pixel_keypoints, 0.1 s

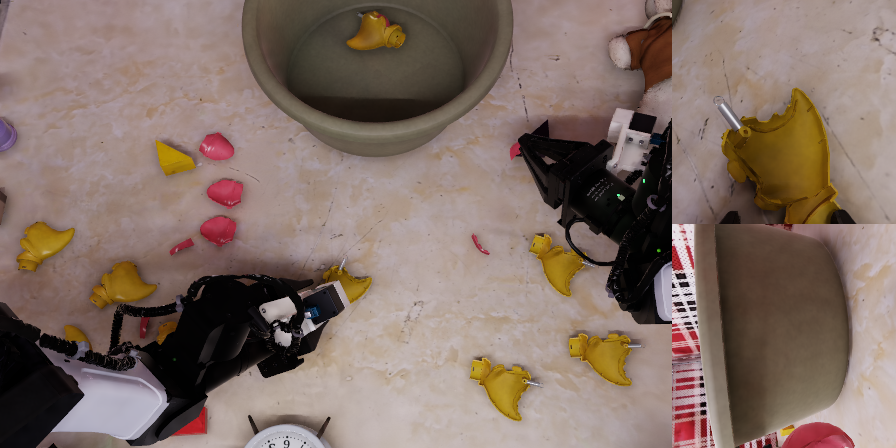R 226 -91 838, -59 -60 54, 20 53 82, 7. L -29 95 861, 62 -28 73, 44 90 -3, 44. Camera 850, -4 -39 -92

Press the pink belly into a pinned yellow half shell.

R774474500693375502692392498 L407663482498633474472555471
